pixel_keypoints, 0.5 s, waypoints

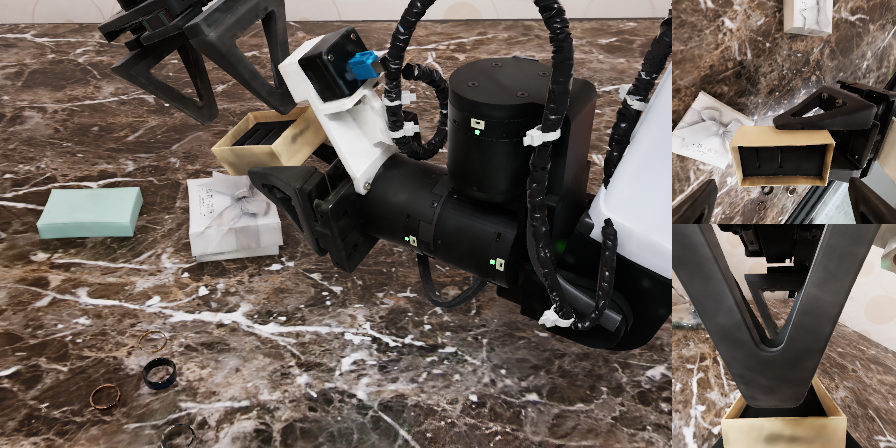R -37 -48 500, -78 -31 54, 58 -67 46, 46. L -69 -87 478, 49 74 46, 65 4 -76, 94. Camera 397, -1 -76 -65

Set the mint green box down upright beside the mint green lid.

R588475500423443502475365498 L324137530472349536385363523
